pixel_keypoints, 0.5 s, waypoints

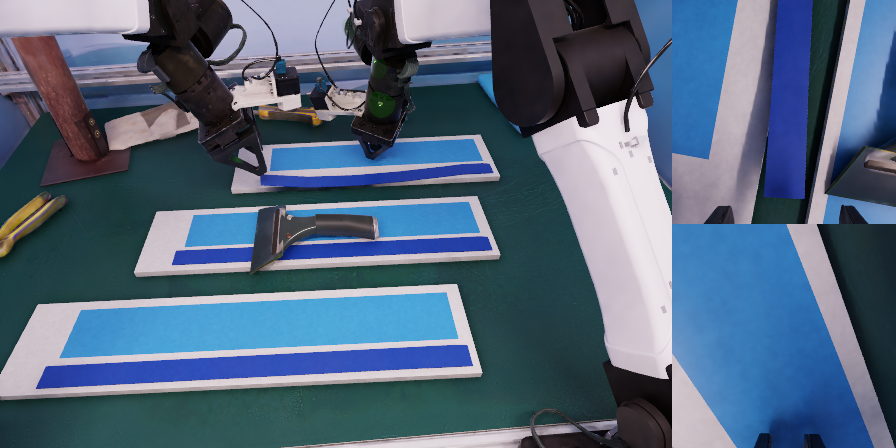R 64 -128 730, -8 50 86, 38 -78 49, 18. L -117 -99 631, 45 57 69, 23 68 -70, 53. Camera 462, -3 -70 -71

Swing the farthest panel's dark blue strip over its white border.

R550312507535401509542381505 L379311515437424508433379511
